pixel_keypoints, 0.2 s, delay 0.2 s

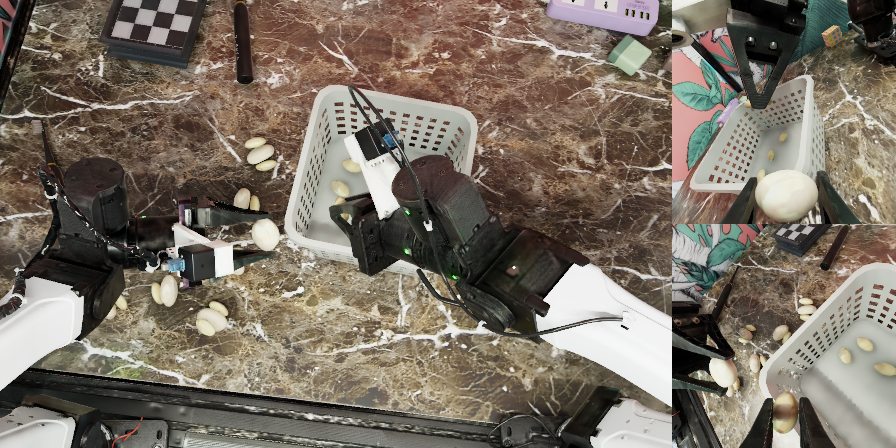R 10 -15 752, -64 -24 73, 75 -40 52, 17. L -89 13 771, 97 -6 23, 1 98 22, 40. Camera 883, -1 -33 -94

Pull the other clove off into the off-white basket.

R591448539525414558539405541 L316527500423529495422504507
